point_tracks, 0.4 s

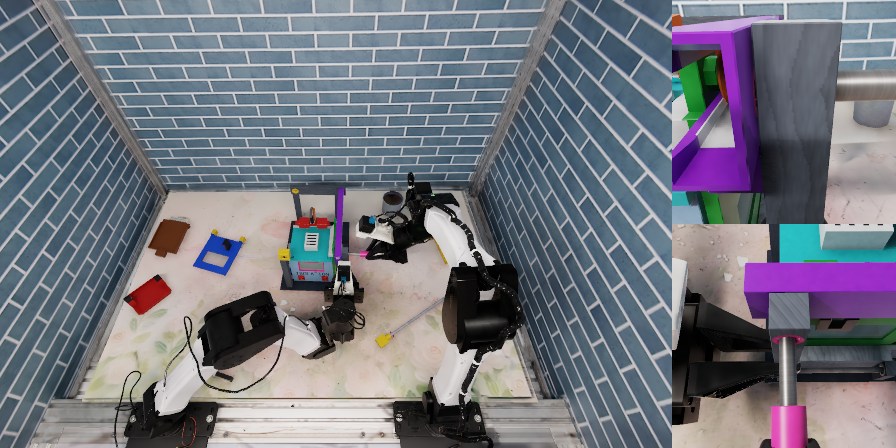R 90 77 839, -69 43 58, 3 -78 62, 15. L 24 122 896, 4 -78 63, 100 2 -4, 18. Camera 875, -2 -63 -78
0: (408.9, 234.6, 0.770)
1: (371.0, 259.3, 0.829)
2: (370.5, 248.1, 0.850)
10: (343.4, 309.2, 0.821)
11: (351.5, 268.5, 0.895)
12: (337.9, 268.1, 0.897)

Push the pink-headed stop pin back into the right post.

0: (406.9, 235.0, 0.771)
1: (369.3, 259.2, 0.831)
2: (369.0, 249.2, 0.850)
10: (343.6, 309.2, 0.821)
11: (348.4, 268.3, 0.896)
12: (341.2, 268.1, 0.896)
